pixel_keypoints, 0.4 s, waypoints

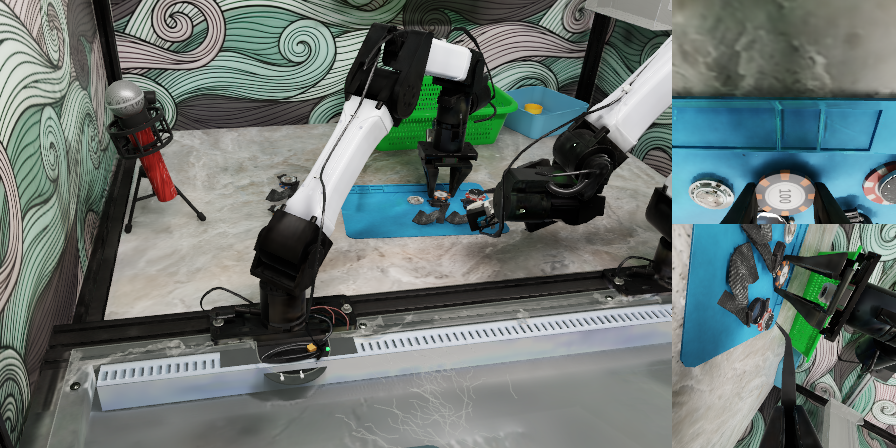R 297 -58 1016, -17 -17 97, -34 -92 -22, 8. L 204 -66 1170, -5 87 49, 99 0 10, 38. Camera 557, 2 -86 -51

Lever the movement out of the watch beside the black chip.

R712462500677457499674440501 L613365503618451503592452504
